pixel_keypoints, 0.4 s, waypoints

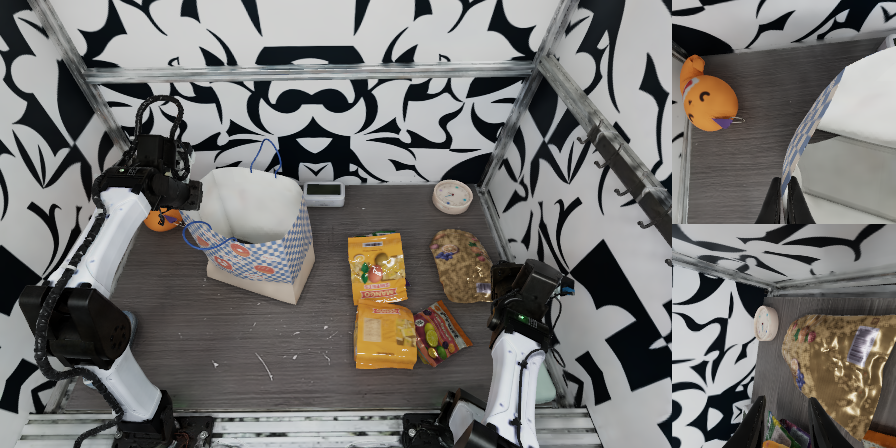R 377 105 803, 26 -32 91, 18 94 28, 32. L -350 -64 859, -3 2 100, 99 11 2, 4. Camera 889, 0 -62 -78

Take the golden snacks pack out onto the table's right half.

R676610500665552499666587501 L334454502368465502344461501
